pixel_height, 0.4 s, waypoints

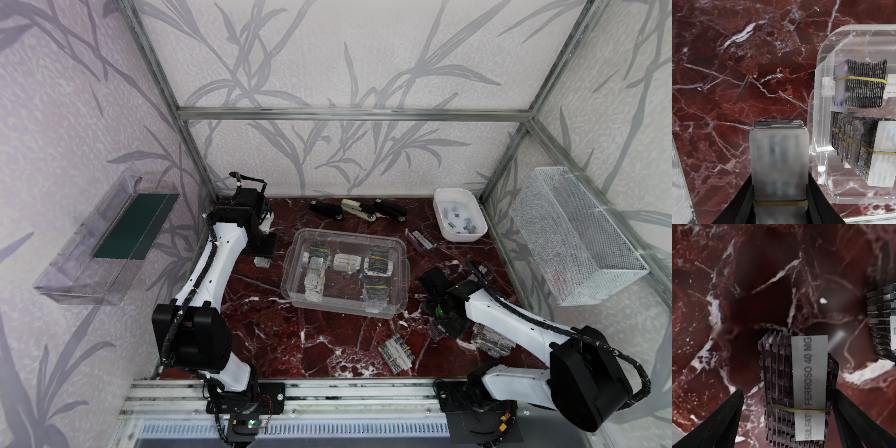R 329 841 322, 22 95 21, 63 2 -77, 75. L -201 696 462, 4 95 30, 99 0 -13, 37. Camera 883, 1 77 63, 100 -1 0

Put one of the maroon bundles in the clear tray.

R443322025497500499500 L265252188500500500486
